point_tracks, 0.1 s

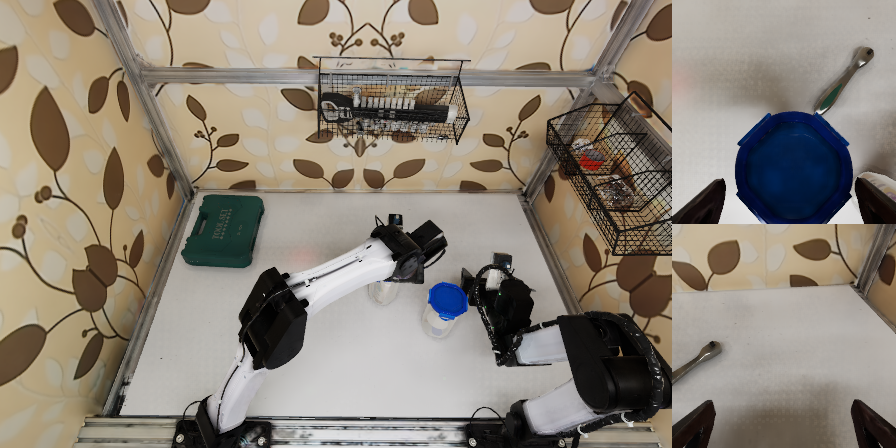R 376 128 925, 8 -51 86, 100 8 -5, 95. L 123 105 863, 0 17 99, 100 6 -1, 95. Camera 885, 0 -64 -77
0: (497.8, 307.4, 0.822)
1: (460.8, 272.2, 0.927)
2: (506.5, 276.2, 0.922)
10: (396.2, 265.4, 0.744)
11: (411.9, 269.6, 0.862)
12: (363.7, 266.5, 0.863)

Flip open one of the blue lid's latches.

10: (396.1, 264.1, 0.753)
11: (412.8, 267.3, 0.870)
12: (364.9, 264.9, 0.873)
